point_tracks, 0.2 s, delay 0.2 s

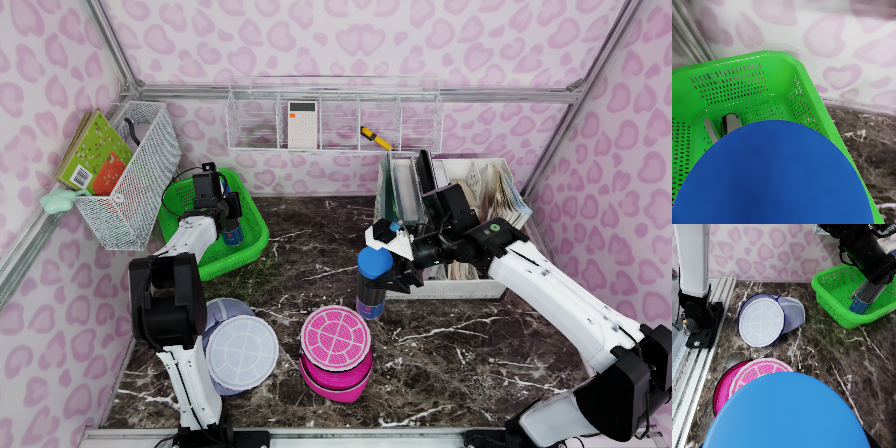R 68 88 700, -85 34 41, -1 -78 62, 64. L -314 -57 992, -18 -22 96, 97 -17 14, 62. Camera 885, -1 -64 -77
0: (430.4, 250.3, 0.652)
1: (372.8, 288.6, 0.674)
2: (369.7, 251.2, 0.727)
10: (215.6, 211.3, 0.877)
11: (236.8, 200.8, 0.998)
12: (206.4, 205.7, 0.986)

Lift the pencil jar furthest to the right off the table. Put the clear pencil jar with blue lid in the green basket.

0: (374.3, 238.1, 0.675)
1: (328.0, 282.8, 0.685)
2: (320.3, 265.6, 0.711)
10: (216.1, 212.9, 0.884)
11: (228.8, 202.0, 1.001)
12: (213.9, 204.6, 0.995)
